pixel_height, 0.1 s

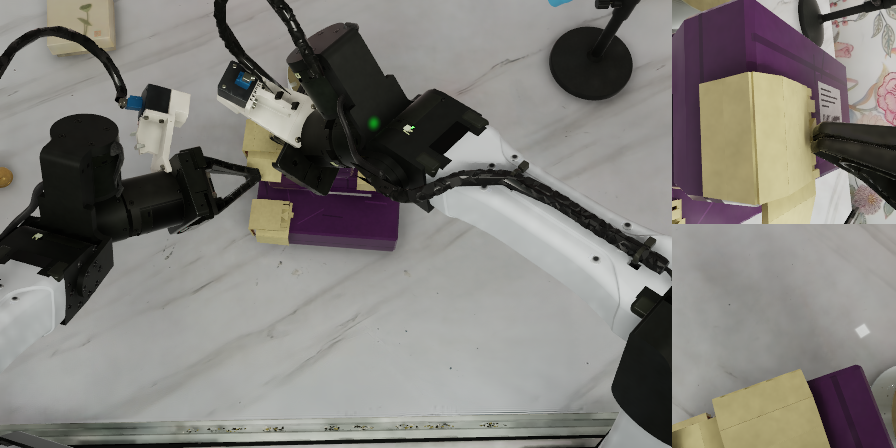R -58 681 357, -55 74 38, 42 -15 90, 0. L -92 694 313, 82 39 42, 47 -87 -13, 0. Camera 851, 0 94 35, 100 0 0

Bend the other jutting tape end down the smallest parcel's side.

R280138168498500499500 L253171142501501501500
